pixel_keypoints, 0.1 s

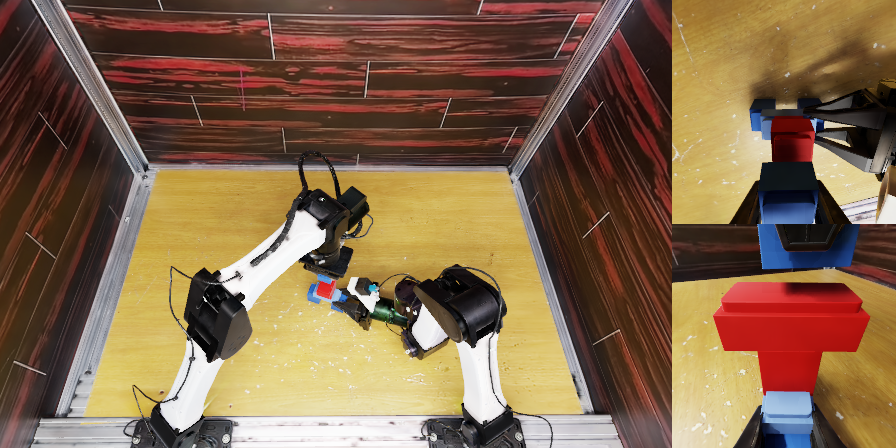R 8 179 983, -93 -19 33, 34 -78 52, 31. L -21 110 905, -2 53 85, 94 30 -17, 31. Camera 970, 3 -54 -84

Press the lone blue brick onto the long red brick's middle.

R550629500502616508505604492 L492536501495577504487573498
